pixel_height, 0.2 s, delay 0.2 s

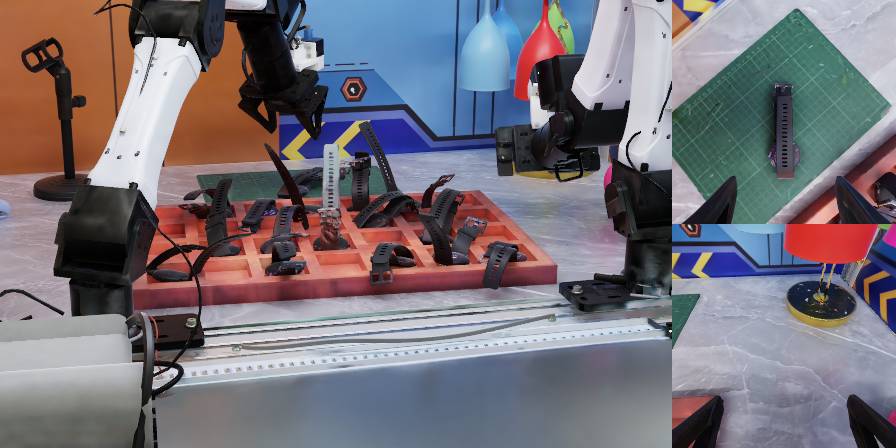R 289 389 1545, -5 40 92, 100 -4 7, 96. L -63 358 1600, 23 87 44, 87 2 -49, 75. Camera 471, 0 30 95, 100 0 0

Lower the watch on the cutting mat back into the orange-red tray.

R537157082500500500500 L293151077496500502486
